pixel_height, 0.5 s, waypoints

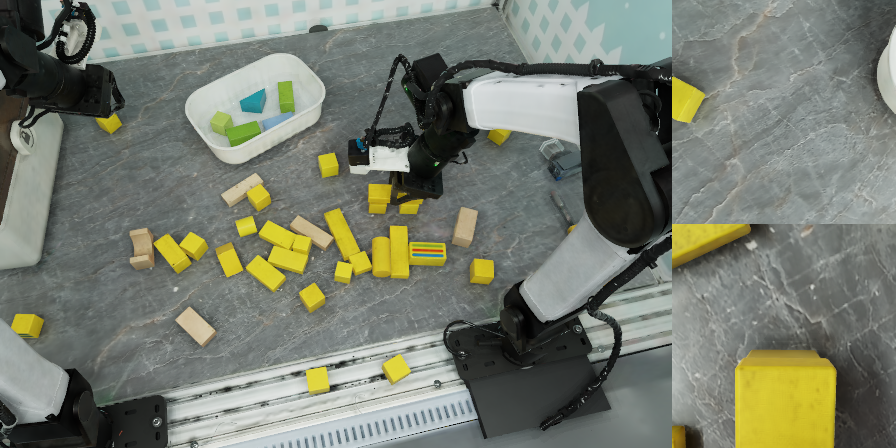R 102 652 421, -34 94 2, 4 0 100, 28. L -354 535 509, 7 85 52, 99 -1 -13, 40. Camera 701, 0 88 48, 100 0 0

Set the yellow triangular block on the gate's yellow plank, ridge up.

R396192050500500500529 L103101167500500500499
